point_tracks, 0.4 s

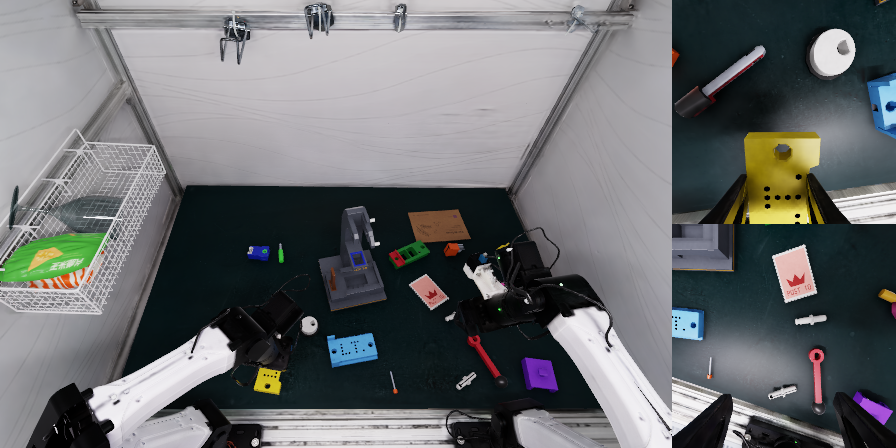R 298 196 753, -19 37 91, 95 -16 26, 80. L -141 292 790, 3 44 90, 99 13 -10, 46. Camera 877, 1 -64 -77
0: (511.6, 307.2, 0.644)
1: (455.4, 321.3, 0.740)
2: (495.0, 310.7, 0.766)
10: (261.5, 347.4, 0.682)
11: (287.7, 356.8, 0.786)
12: (259.0, 351.7, 0.793)

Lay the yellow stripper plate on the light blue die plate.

0: (511.8, 316.0, 0.658)
1: (450.4, 332.9, 0.734)
2: (477.7, 309.1, 0.786)
10: (281.9, 334.8, 0.686)
11: (304.2, 352.8, 0.781)
12: (285.0, 340.0, 0.799)
